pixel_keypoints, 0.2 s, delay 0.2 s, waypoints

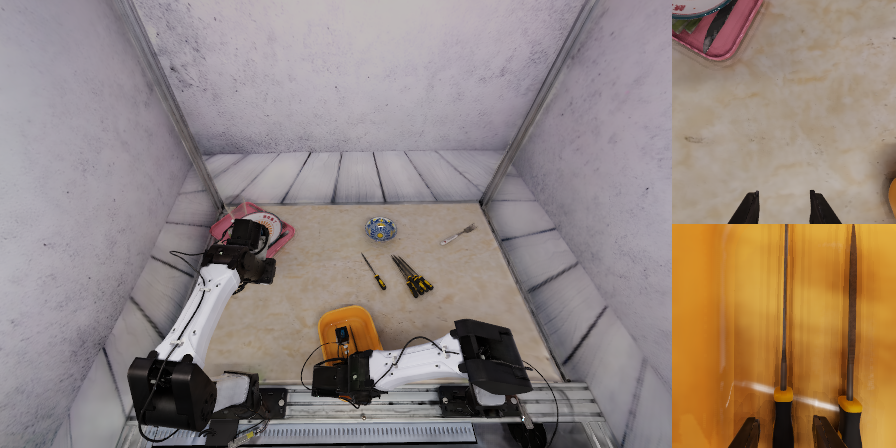R 33 402 779, -8 30 95, 97 -20 14, 28. L -206 143 809, 6 30 95, 99 7 -8, 28. Camera 888, -1 -66 -75

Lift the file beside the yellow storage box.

R519717421503708433521701433 L414565500438575500420573500
